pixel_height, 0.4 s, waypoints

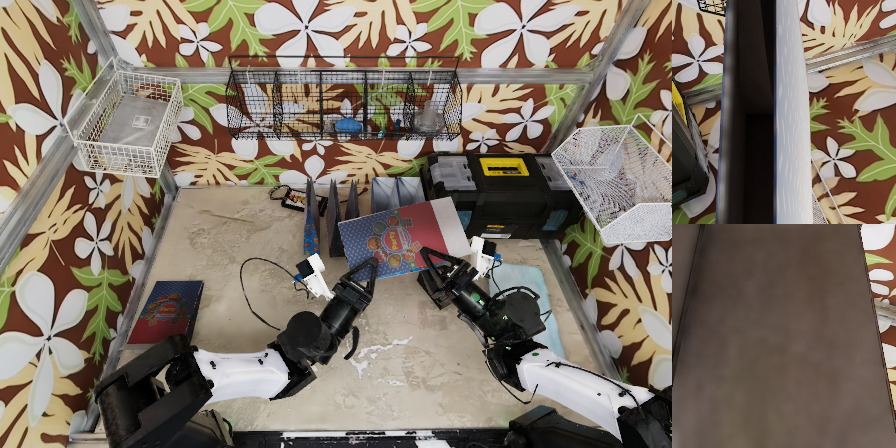R 172 605 402, -70 -22 68, -1 95 30, 44. L 68 603 379, 55 -23 80, 4 -95 -30, 40. Camera 878, 0 78 62, 100 0 0

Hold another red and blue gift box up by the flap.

R424257272500500500498 L371266273500500500491
